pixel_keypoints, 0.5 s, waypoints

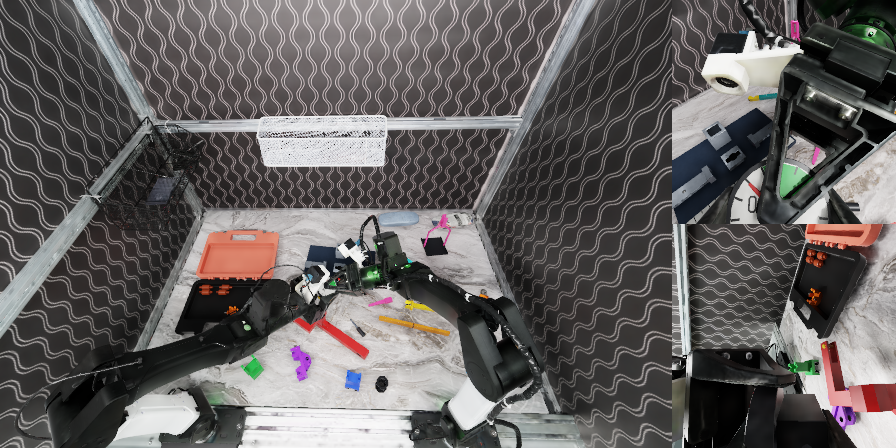R -12 165 757, -95 27 19, 29 40 87, 39. L -23 167 748, 71 -26 65, 64 61 -46, 55. Camera 870, -3 -66 -75

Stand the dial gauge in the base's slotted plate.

R539577500494591523497594478 L454626500503614495481577504
